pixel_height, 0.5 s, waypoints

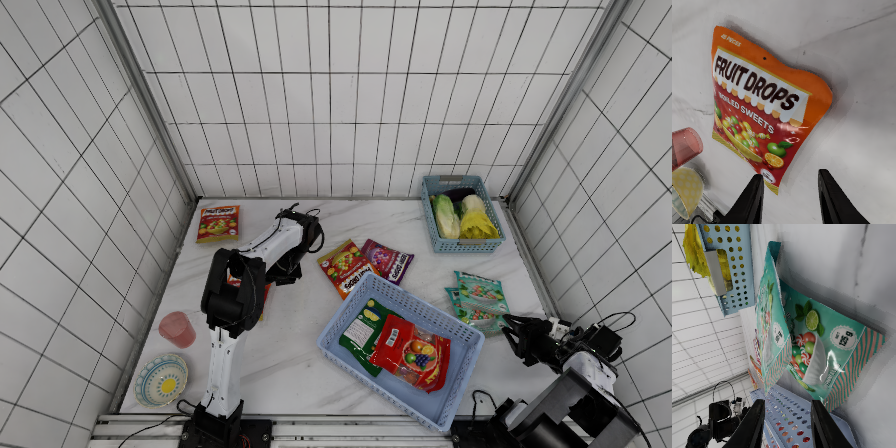R 428 808 358, -37 51 78, 8 85 -52, 35. L -183 826 491, -48 87 -5, 85 48 22, 36. Camera 890, 0 76 65, 100 0 0

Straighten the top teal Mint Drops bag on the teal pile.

R508320084510511514501 L273285065491497500501
